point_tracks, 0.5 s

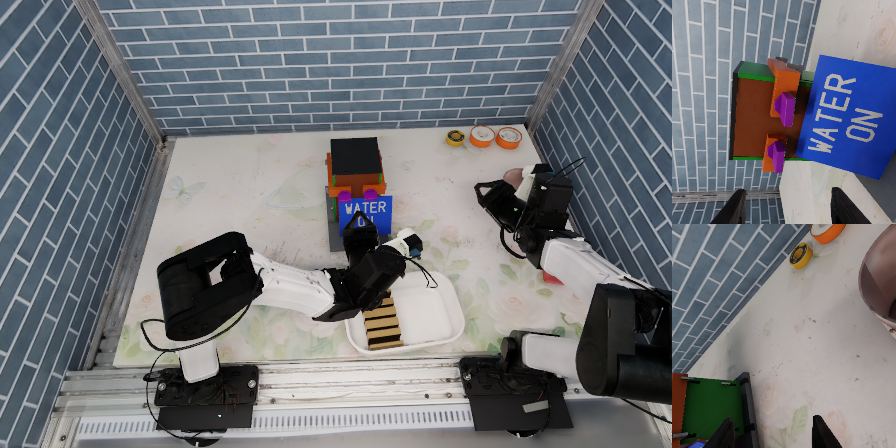R 339 -67 867, -24 -44 87, 69 55 47, 47. L 56 3 822, 1 -71 71, 21 69 69, 55. Camera 836, -2 -57 -82
0: (520.6, 216.5, 0.763)
1: (478.1, 185.5, 0.851)
2: (493.3, 202.8, 0.883)
10: (364.5, 269.5, 0.737)
11: (364.7, 236.9, 0.848)
12: (359.2, 212.8, 0.796)

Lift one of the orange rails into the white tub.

0: (467.2, 194.3, 0.853)
1: (416.7, 167.8, 0.865)
2: (416.3, 188.1, 0.930)
10: (379.7, 254.0, 0.792)
11: (371.8, 217.5, 0.891)
12: (373.3, 197.7, 0.831)
